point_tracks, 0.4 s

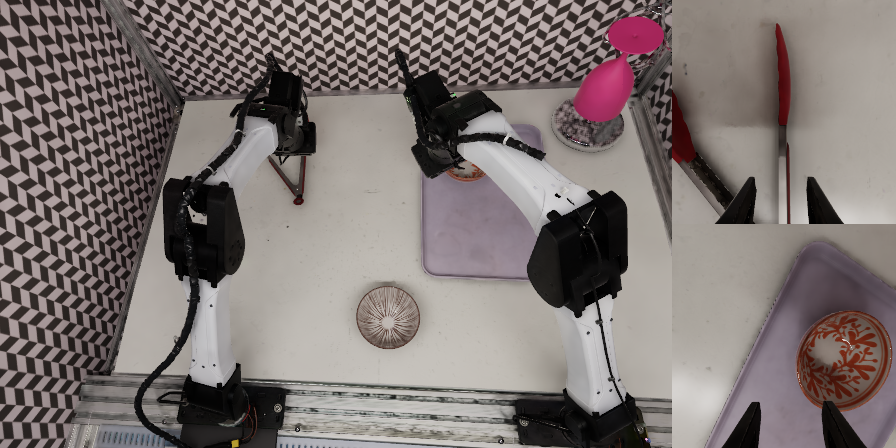R 209 -128 847, 18 7 98, 87 -48 -12, 39. L -84 -180 963, 12 -2 99, 99 0 -12, 34. Camera 842, -12 -43 -90
0: (445.3, 144.2, 0.729)
1: (427.8, 167.0, 0.850)
2: (454.3, 152.5, 0.843)
10: (286.9, 135.1, 0.844)
11: (311.0, 144.5, 0.960)
12: (287.4, 145.0, 0.966)

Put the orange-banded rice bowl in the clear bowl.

0: (444.9, 141.7, 0.742)
1: (429.0, 167.6, 0.862)
2: (454.4, 151.0, 0.855)
10: (286.9, 135.0, 0.844)
11: (311.0, 144.4, 0.960)
12: (287.3, 144.9, 0.966)
